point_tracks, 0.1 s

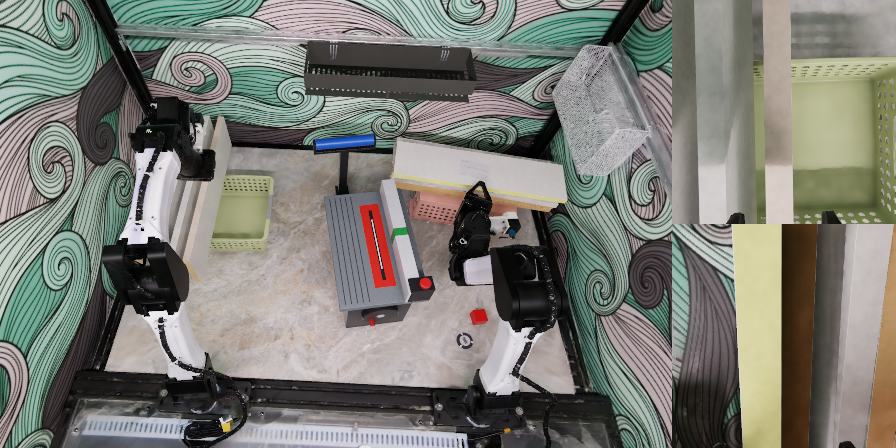R 363 -83 1039, 36 -78 51, -2 54 84, 48. L -316 -122 961, -1 10 99, 100 4 0, 33. Camera 1000, 2 -51 -86
0: (468.5, 228.4, 0.978)
1: (482.2, 183.3, 1.011)
2: (473.7, 199.4, 1.068)
10: (184.3, 159.3, 0.842)
11: (213.9, 172.9, 0.961)
12: (191.4, 171.9, 0.961)

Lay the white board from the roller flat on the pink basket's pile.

0: (469.8, 236.0, 0.965)
1: (482.6, 189.7, 0.996)
2: (474.4, 204.3, 1.051)
10: (184.3, 159.2, 0.842)
11: (213.6, 172.9, 0.961)
12: (191.7, 171.9, 0.961)
